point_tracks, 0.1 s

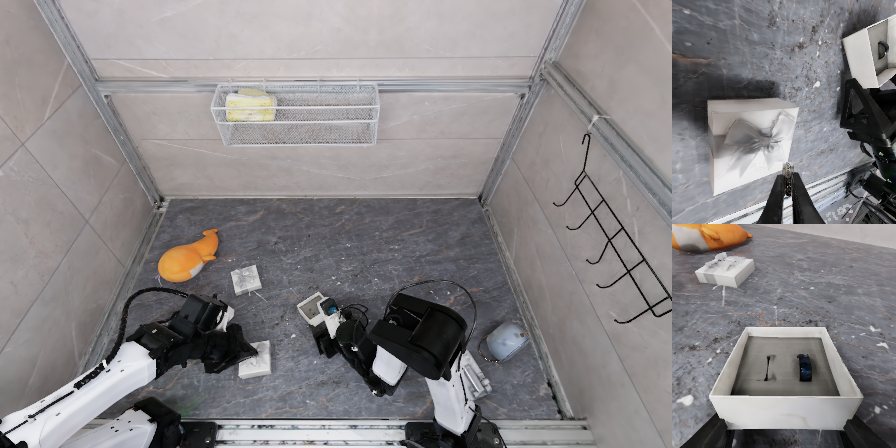R -33 256 911, -55 -29 79, 80 -44 39, 69. L -200 298 797, 54 39 75, 77 -59 -24, 8. Camera 880, 0 -65 -76
0: (349.6, 346.3, 0.817)
1: (309.5, 330.0, 0.894)
2: (336.9, 311.4, 0.928)
10: (207.3, 345.8, 0.708)
11: (253.9, 349.4, 0.794)
12: (245.4, 355.4, 0.801)

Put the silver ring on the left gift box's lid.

0: (349.6, 346.3, 0.817)
1: (309.9, 329.7, 0.894)
2: (336.5, 311.6, 0.928)
10: (208.7, 346.2, 0.713)
11: (254.1, 350.1, 0.800)
12: (247.0, 355.1, 0.806)
